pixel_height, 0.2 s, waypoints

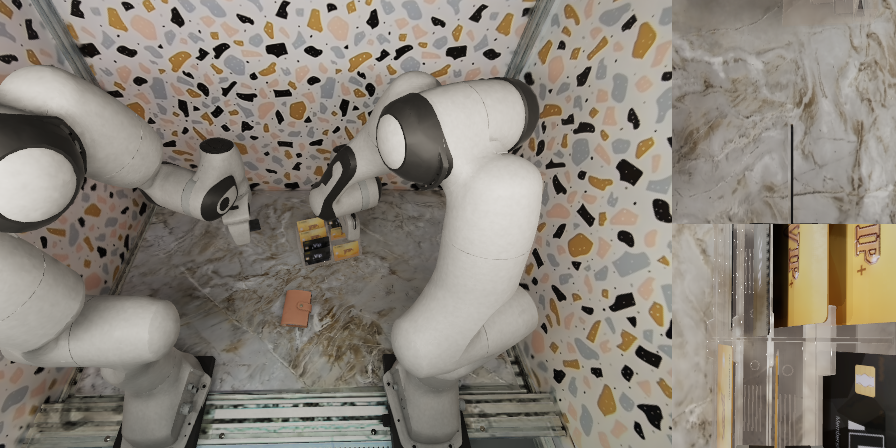R 41 770 641, 2 100 -8, -28 8 96, 4. L -250 690 580, -2 100 7, 28 7 -96, 1. Camera 868, 2 76 65, 100 -2 0

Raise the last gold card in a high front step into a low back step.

R342223099499500499512 L243224178500500500499
